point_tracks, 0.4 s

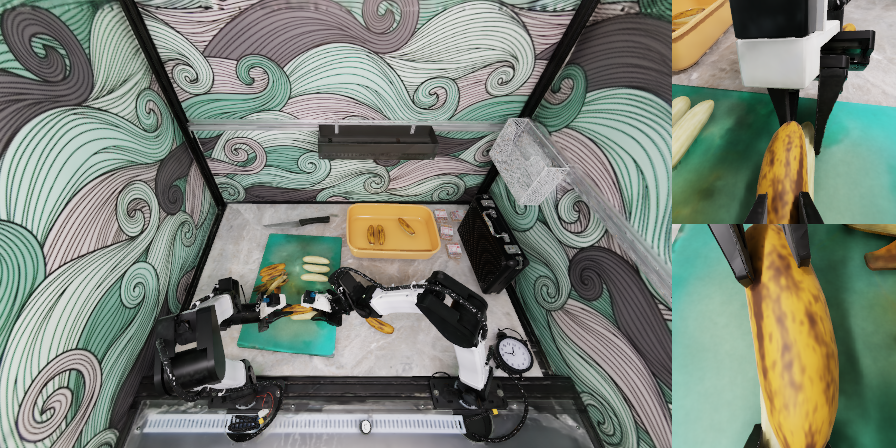R -69 293 886, -75 43 50, 1 -75 66, 23. L -147 265 844, 87 6 48, 22 83 -51, 16. Camera 892, 0 -65 -76
0: (343.1, 304.1, 0.825)
1: (314.3, 321.1, 0.871)
2: (315.1, 308.1, 0.900)
10: (248.3, 313.4, 0.786)
11: (289.1, 315.6, 0.835)
12: (287.6, 304.1, 0.853)

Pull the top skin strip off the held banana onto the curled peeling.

0: (343.4, 299.7, 0.812)
1: (314.2, 316.8, 0.859)
2: (315.1, 304.2, 0.886)
10: (239.0, 298.7, 0.794)
11: (279.2, 301.3, 0.850)
12: (277.4, 291.3, 0.868)
